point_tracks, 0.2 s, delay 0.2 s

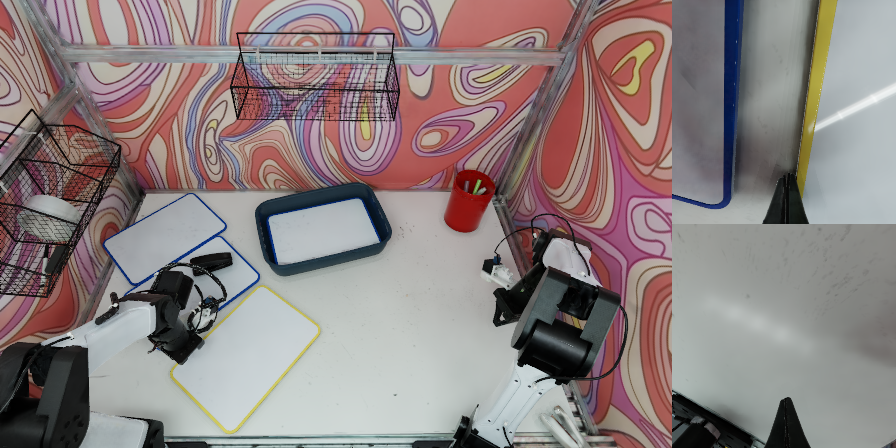R 367 219 880, -29 70 66, 90 -3 43, 0. L -348 292 895, -9 57 82, 82 51 -27, 0. Camera 883, 0 -65 -76
0: (531.2, 290.0, 0.801)
1: (495.1, 321.5, 0.876)
2: (501.5, 320.4, 0.884)
10: (171.7, 333.2, 0.797)
11: (188.2, 353.5, 0.893)
12: (182.0, 348.3, 0.898)

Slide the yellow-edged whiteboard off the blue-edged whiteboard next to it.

0: (531.1, 290.0, 0.801)
1: (495.2, 321.6, 0.876)
2: (501.6, 320.5, 0.884)
10: (181.5, 354.8, 0.770)
11: (196.9, 375.7, 0.862)
12: (188.8, 372.5, 0.864)
